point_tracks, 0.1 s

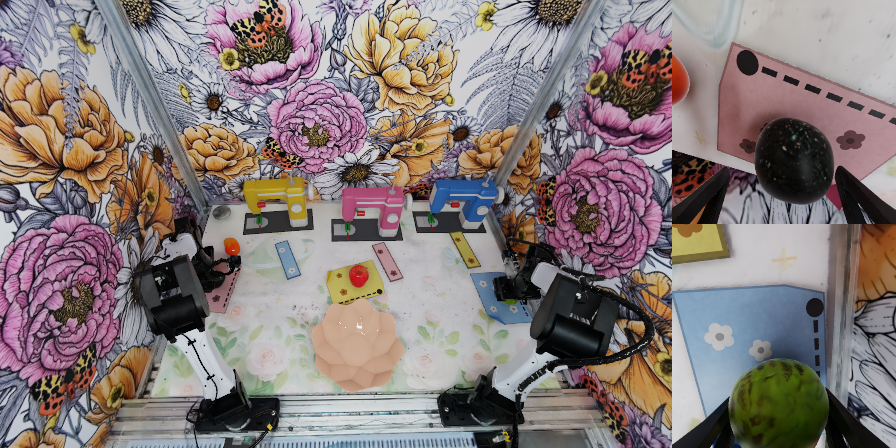R 542 217 964, 15 40 90, 99 -9 -13, 69. L -411 168 985, -8 52 85, 23 84 -49, 94. Camera 912, 0 -65 -76
0: (523.7, 284.3, 0.855)
1: (493.6, 293.7, 0.969)
2: (523.5, 292.1, 0.958)
10: (196.7, 260.7, 0.883)
11: (208.4, 293.2, 0.957)
12: (207.6, 260.3, 1.013)

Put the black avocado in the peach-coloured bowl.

0: (523.7, 284.3, 0.855)
1: (494.5, 293.7, 0.969)
2: (522.6, 292.2, 0.958)
10: (200.7, 264.7, 0.895)
11: (212.2, 297.4, 0.966)
12: (211.7, 264.9, 1.025)
